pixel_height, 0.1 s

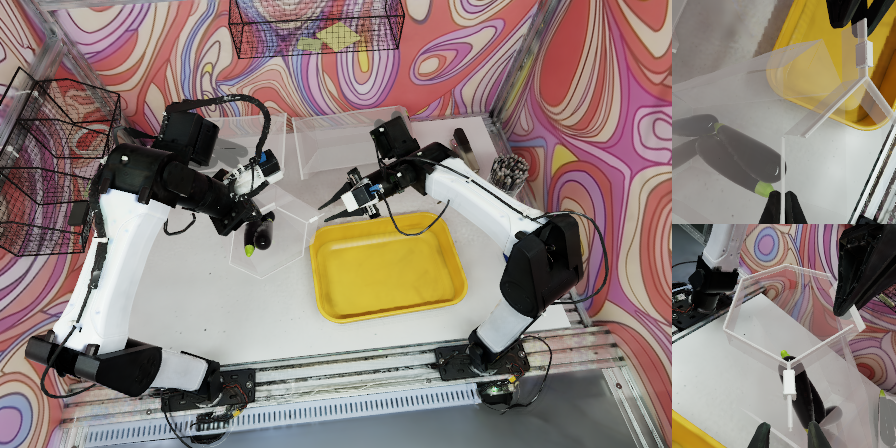R -31 596 374, -89 27 -35, -45 -50 74, 22. L -165 563 351, 42 87 24, 52 -1 -85, 1. Camera 865, -2 86 50, 100 3 0

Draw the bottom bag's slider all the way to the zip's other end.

R324214268503501498499 L255214303500500500499
